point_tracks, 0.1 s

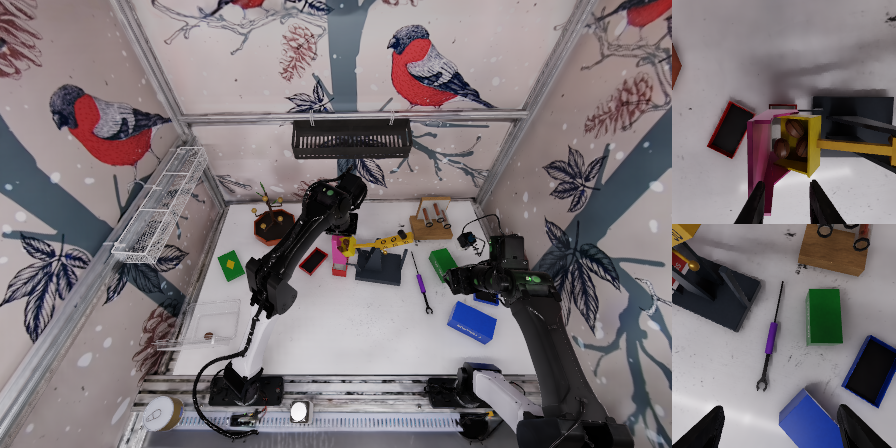R 344 142 759, -13 10 99, 97 -21 15, 76. L 17 23 863, 8 33 94, 99 10 -12, 28. Camera 899, -2 -64 -77
0: (488.8, 279.2, 0.641)
1: (443.8, 279.1, 0.752)
2: (474.7, 270.9, 0.766)
10: (338.8, 218.0, 0.750)
11: (348.9, 231.9, 0.860)
12: (334.1, 230.3, 0.865)

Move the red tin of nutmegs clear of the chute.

0: (488.8, 279.3, 0.641)
1: (443.7, 279.2, 0.752)
2: (474.8, 270.9, 0.766)
10: (342.3, 216.5, 0.734)
11: (352.3, 227.1, 0.848)
12: (337.2, 225.5, 0.853)
